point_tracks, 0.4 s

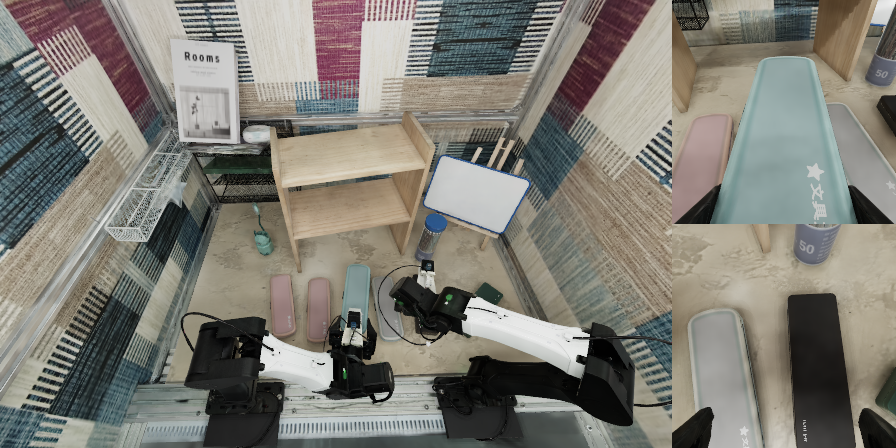R 236 211 815, 12 2 99, 99 11 -12, 92. L 49 269 784, 12 -53 84, 99 8 -9, 74. Camera 897, -2 -64 -77
0: (426.3, 308.9, 0.696)
1: (398.5, 294.7, 0.822)
2: (438.3, 300.1, 0.808)
10: (350.5, 362.1, 0.683)
11: (370.9, 323.4, 0.779)
12: (337.0, 319.5, 0.788)

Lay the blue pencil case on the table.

0: (410.1, 290.6, 0.681)
1: (383.3, 285.0, 0.805)
2: (423.9, 289.8, 0.792)
10: (350.4, 362.1, 0.683)
11: (363.3, 322.6, 0.781)
12: (344.2, 320.4, 0.786)
